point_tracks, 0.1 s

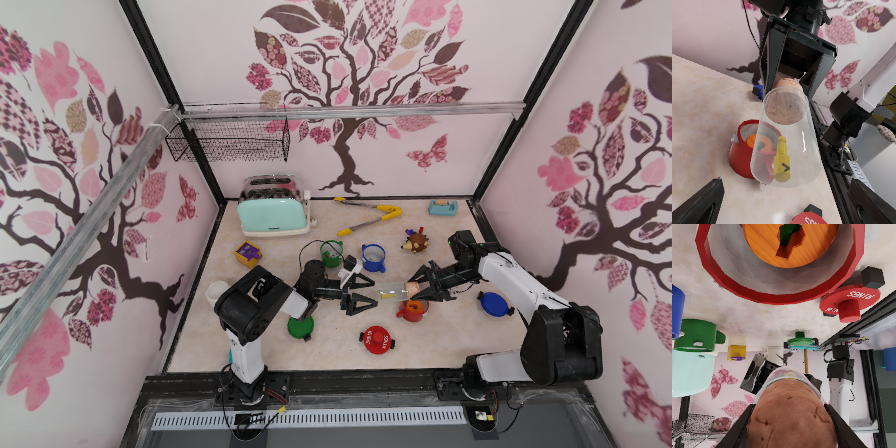R 226 191 786, -77 44 46, 2 74 -67, 47. L 103 203 799, 100 9 -1, -5 44 -90, 85. Camera 879, -1 -65 -76
0: (454.1, 275.3, 0.731)
1: (411.5, 279.6, 0.809)
2: (416.4, 300.5, 0.764)
10: (330.5, 288.9, 0.800)
11: (372.3, 305.4, 0.752)
12: (369.9, 281.6, 0.846)

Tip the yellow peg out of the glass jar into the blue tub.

0: (454.1, 275.3, 0.731)
1: (413.1, 286.5, 0.793)
2: (414.7, 293.1, 0.779)
10: (339.0, 287.1, 0.795)
11: (381.9, 303.9, 0.751)
12: (377.4, 279.5, 0.846)
